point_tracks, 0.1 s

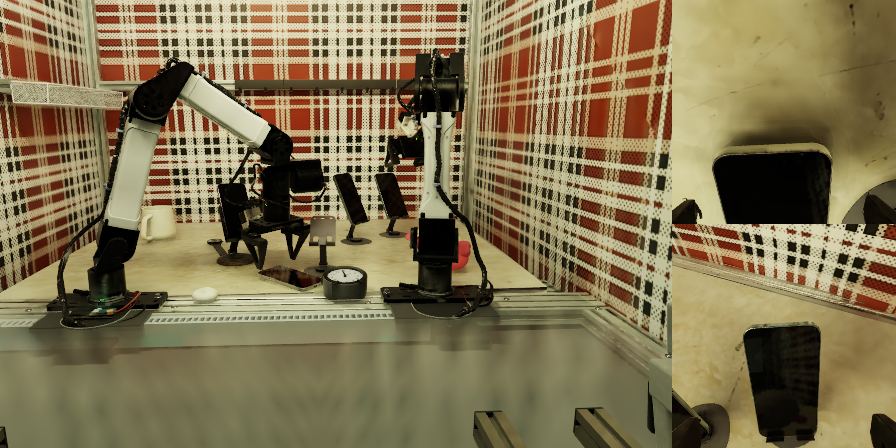R 185 -169 1389, -35 40 84, 91 -6 41, 89. L -128 74 1088, -2 96 26, 69 -18 70, 89. Camera 338, -1 -98 -21
0: (424.4, 139.6, 1.288)
1: (385.6, 163.4, 1.366)
2: (419.1, 163.1, 1.411)
10: (276.5, 204.3, 1.056)
11: (295.6, 252.7, 1.126)
12: (256.8, 263.9, 1.049)

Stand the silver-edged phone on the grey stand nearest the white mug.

0: (424.4, 139.6, 1.288)
1: (385.6, 163.4, 1.366)
2: (419.2, 163.1, 1.411)
10: (274.8, 206.7, 1.057)
11: (294.3, 256.0, 1.123)
12: (255.5, 266.6, 1.046)
